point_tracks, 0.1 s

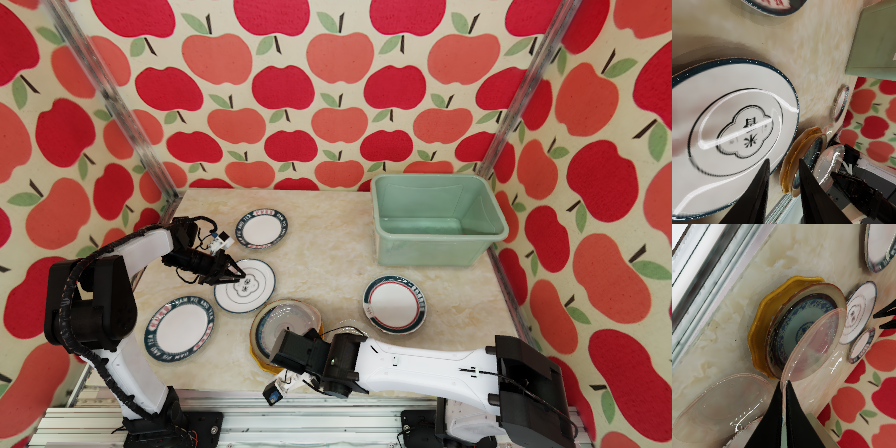R -69 292 662, -31 24 92, -57 -82 2, 5. L -273 148 810, 71 42 56, 70 -49 -52, 30. Camera 793, 0 -63 -77
0: (319.8, 361.4, 0.551)
1: (309.2, 355.5, 0.661)
2: (303.0, 346.5, 0.662)
10: (196.9, 261.9, 0.743)
11: (243.6, 273.2, 0.797)
12: (234.4, 280.1, 0.823)

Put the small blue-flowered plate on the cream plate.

0: (313.9, 358.1, 0.544)
1: (298.7, 351.1, 0.651)
2: (293.8, 343.8, 0.650)
10: (193.9, 254.0, 0.762)
11: (240.5, 258.3, 0.828)
12: (232.1, 267.3, 0.851)
